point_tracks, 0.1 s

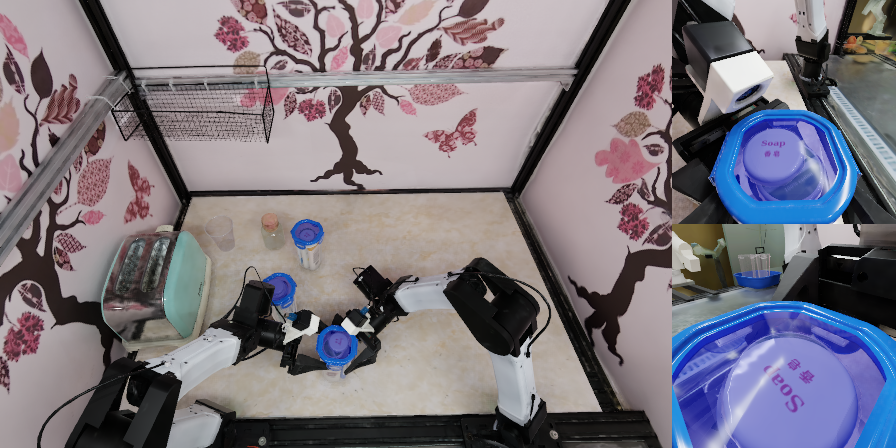R 2 293 774, -75 59 -30, -65 -56 50, 76. L -18 266 746, 96 27 9, -14 72 -68, 72. Camera 875, -1 -64 -77
0: (375.1, 319.3, 0.811)
1: (351.4, 372.6, 0.750)
2: (323.0, 340.0, 0.799)
10: (272.7, 335.0, 0.735)
11: (324.0, 369.8, 0.715)
12: (330.5, 328.3, 0.777)

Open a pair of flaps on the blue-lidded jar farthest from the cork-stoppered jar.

0: (374.7, 319.9, 0.810)
1: (349.3, 371.4, 0.753)
2: (324.4, 342.9, 0.795)
10: (276.6, 333.3, 0.738)
11: (326.8, 369.4, 0.716)
12: (334.2, 328.4, 0.778)
